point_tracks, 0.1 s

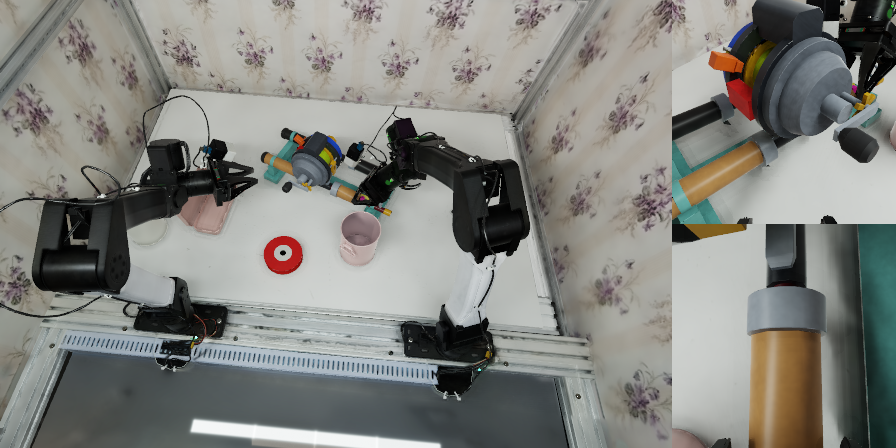R 63 -75 930, -61 33 72, 45 -60 66, 47. L -203 -113 851, 89 -19 41, 38 80 -46, 29. Camera 839, 2 -50 -87
0: (394.3, 175.1, 0.845)
1: (355.1, 202.2, 0.908)
2: (365.5, 188.2, 0.953)
10: (196.8, 183.3, 0.801)
11: (252.9, 183.9, 0.840)
12: (247.4, 168.7, 0.862)

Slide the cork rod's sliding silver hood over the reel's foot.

0: (392.8, 176.9, 0.849)
1: (354.1, 203.7, 0.914)
2: (364.4, 189.8, 0.957)
10: (196.8, 183.3, 0.801)
11: (252.9, 183.8, 0.840)
12: (247.5, 168.9, 0.862)
